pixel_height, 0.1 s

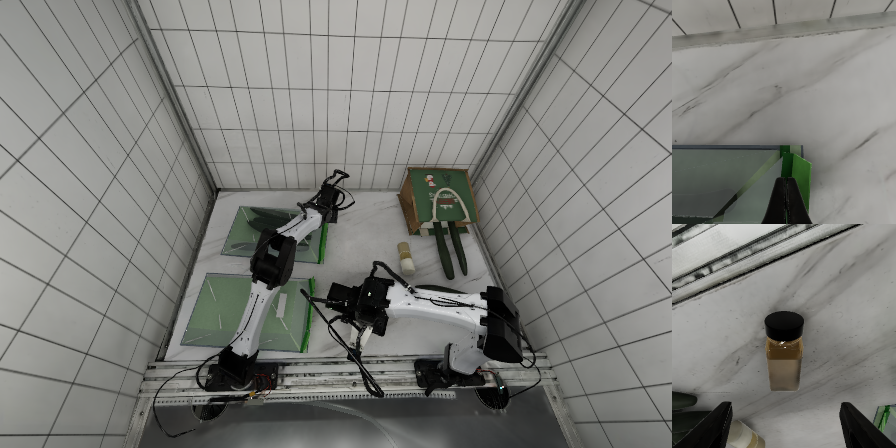R 107 801 263, 5 98 17, -95 -1 32, 75. L -14 867 717, 3 76 65, 100 2 -7, 0. Camera 909, 3 79 61, 100 -3 0

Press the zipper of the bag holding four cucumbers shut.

R363320108500500500501 L325218014497501498500
